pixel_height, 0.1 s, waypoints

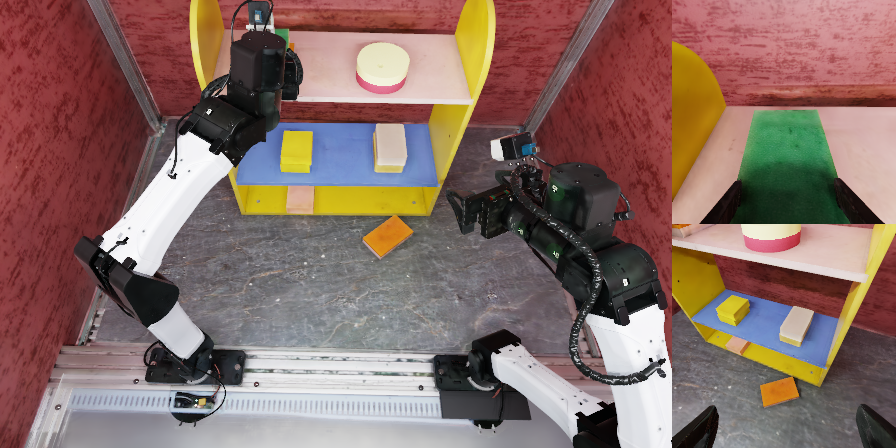R 238 522 397, -37 42 83, 91 0 40, 90. L -109 456 620, -5 23 97, 100 2 4, 56. Camera 923, 2 85 53, 100 -2 0

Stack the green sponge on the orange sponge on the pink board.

R477186400499500500501 L272058465504505499489
